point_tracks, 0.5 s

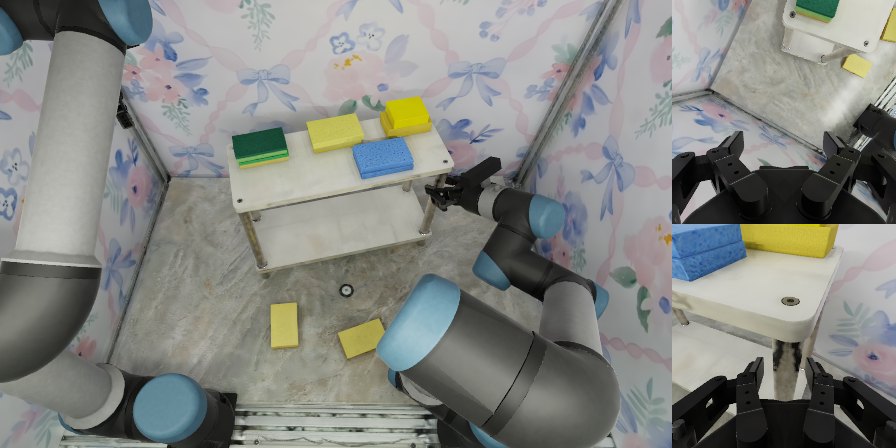R 249 -95 989, -49 -29 82, 81 -50 31, 45. L -406 -216 777, 2 57 82, 50 71 -51, 85. Camera 1034, -2 -57 -82
0: (477.2, 196.5, 0.891)
1: (428.9, 191.1, 0.979)
2: (448.5, 178.5, 0.999)
10: (89.2, 52.5, 0.678)
11: (128.7, 126.4, 0.750)
12: (115.9, 95.2, 0.803)

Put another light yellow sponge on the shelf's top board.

0: (480.9, 198.9, 0.884)
1: (425.5, 197.3, 0.965)
2: (457.3, 177.2, 0.999)
10: (89.4, 52.5, 0.678)
11: (128.8, 126.4, 0.750)
12: (115.9, 95.2, 0.803)
